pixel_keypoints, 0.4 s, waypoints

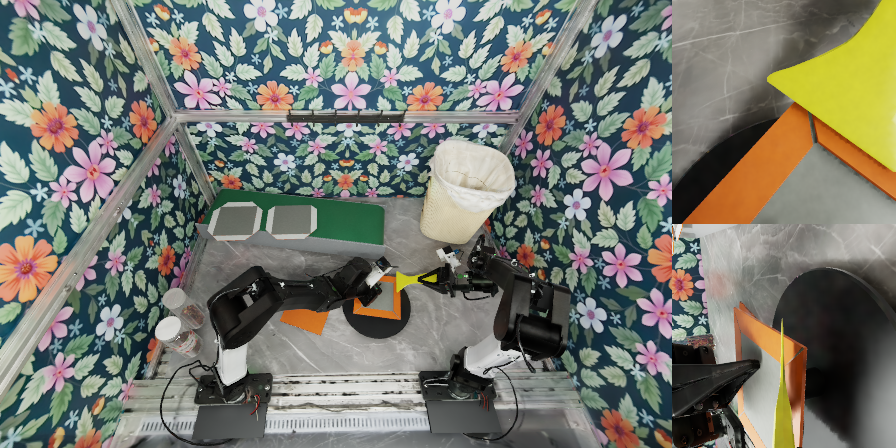R 266 174 868, -86 8 51, 45 60 66, 7. L 133 192 892, 67 7 74, 53 66 -53, 0. Camera 898, 1 -64 -77

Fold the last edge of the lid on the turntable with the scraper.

R627585501585582506587585499 L518599505542597506539590506
